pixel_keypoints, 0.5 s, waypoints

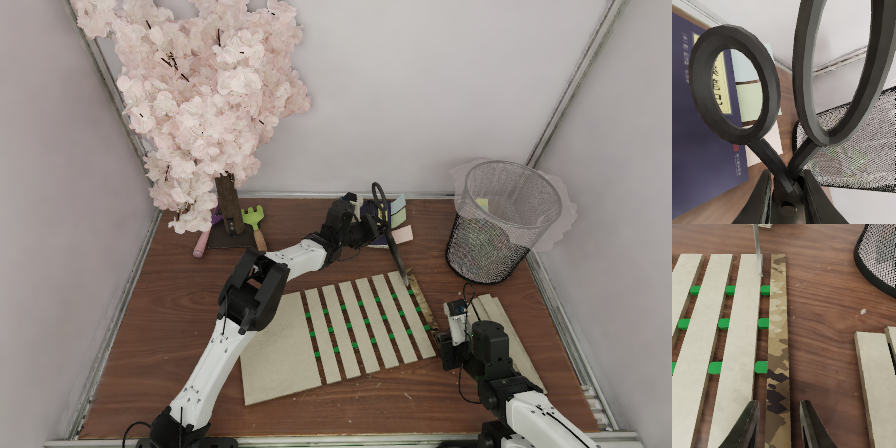R 259 262 899, -20 -15 97, 97 -18 17, 28. L 134 8 1062, 80 -17 58, 48 -41 -78, 23. Camera 888, 2 -66 -75

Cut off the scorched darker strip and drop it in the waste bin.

R636702500600667501617661499 L517520486554503489550507474
